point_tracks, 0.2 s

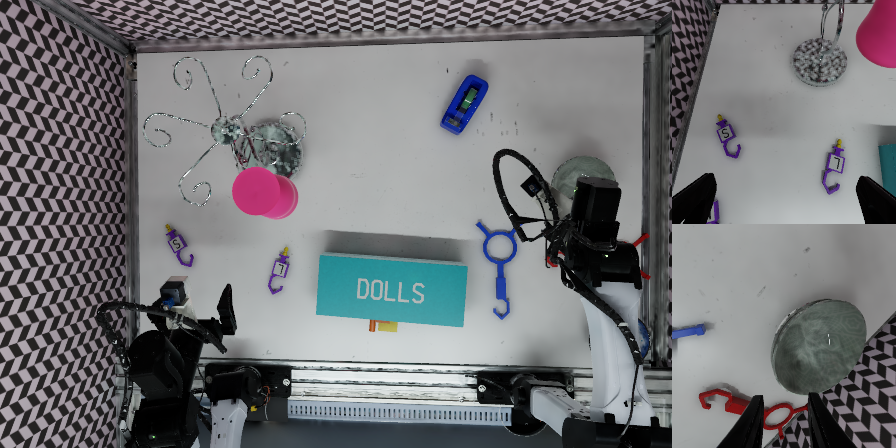R 439 -25 910, 29 -32 90, 59 -68 -43, 31. L -246 123 884, 5 -72 69, 100 -2 -9, 93. Camera 1071, -10 2 -99
0: (580.0, 232.1, 0.801)
1: (559.2, 220.2, 0.921)
2: (580.7, 201.4, 0.899)
10: (183.7, 350.7, 0.801)
11: (231.8, 291.2, 0.878)
12: (171.5, 291.4, 0.889)

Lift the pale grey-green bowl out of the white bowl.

0: (578.7, 232.8, 0.801)
1: (559.0, 224.0, 0.921)
2: (579.3, 204.7, 0.901)
10: (183.6, 352.3, 0.800)
11: (232.1, 292.8, 0.877)
12: (171.8, 292.5, 0.888)
